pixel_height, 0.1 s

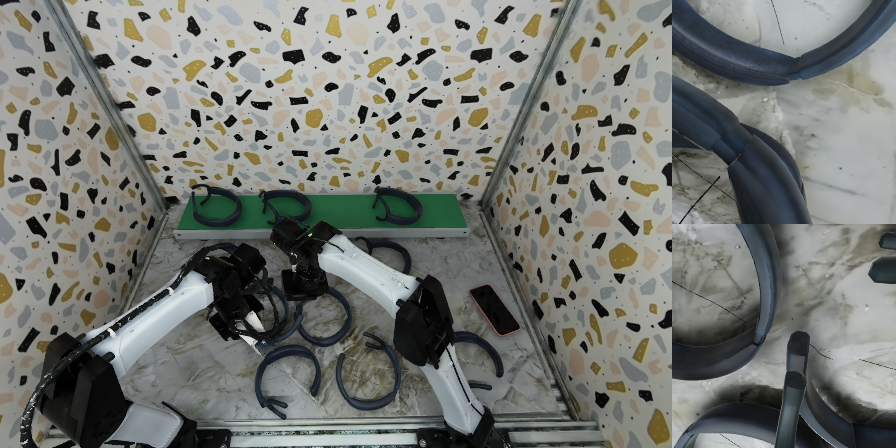R -90 740 427, -24 97 -1, 95 24 22, 8. L -207 752 351, 7 100 -1, -70 4 -72, 20. Camera 876, 0 74 68, 100 0 0

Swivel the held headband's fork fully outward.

R299296150506498506492 L247332124500500500480
